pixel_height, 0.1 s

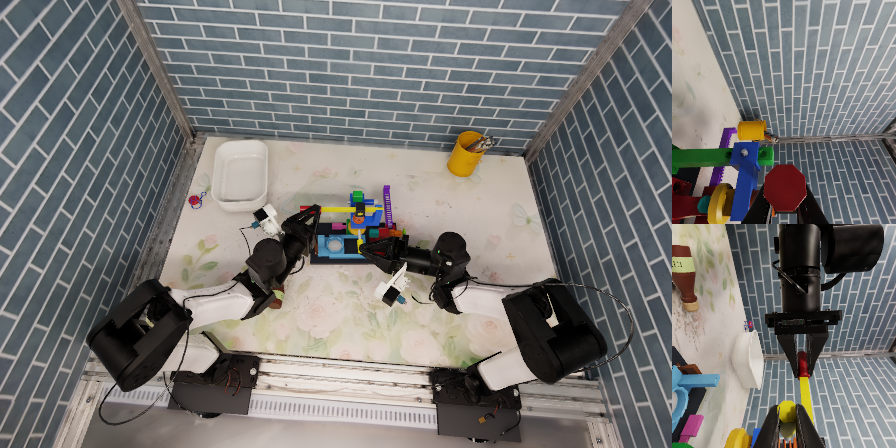R 85 720 357, -97 2 22, -1 -100 4, 12. L -33 696 441, 48 -1 88, 2 -100 -2, 18. Camera 911, 2 86 51, 100 -2 0

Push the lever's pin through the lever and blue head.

R366239210509502503488 L315213215500500500486
